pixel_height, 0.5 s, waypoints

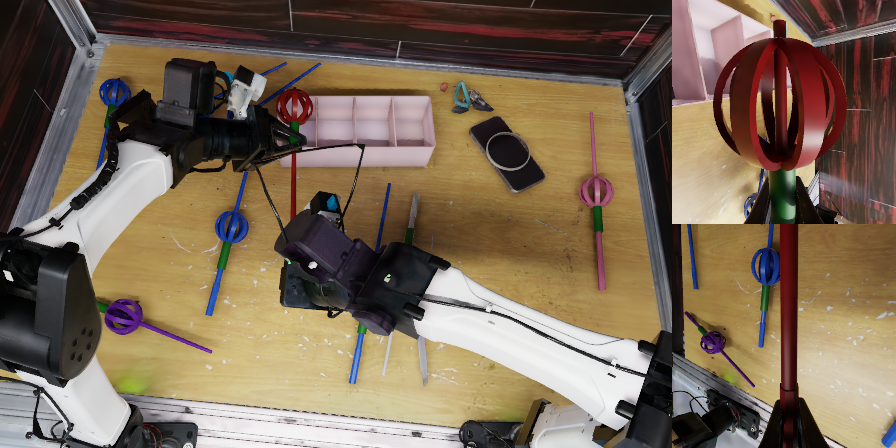R -47 679 210, -48 83 28, 87 49 4, 11. L -50 665 428, 84 47 26, 50 -86 -7, 15. Camera 846, 2 92 40, 100 -2 0

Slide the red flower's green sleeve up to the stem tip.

R294282166500500500498 L291144184498501500535
